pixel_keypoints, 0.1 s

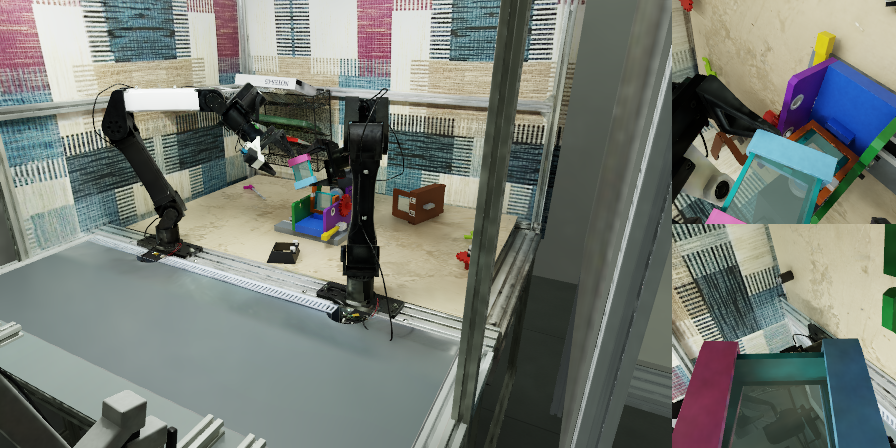R -72 -158 1344, -87 24 43, 24 97 -5, 87. L -154 -172 1314, 71 66 25, -69 57 44, 74. Camera 576, 0 -93 -37

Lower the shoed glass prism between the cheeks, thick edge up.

R513403509471395499480442517 L413363500434425501457391499
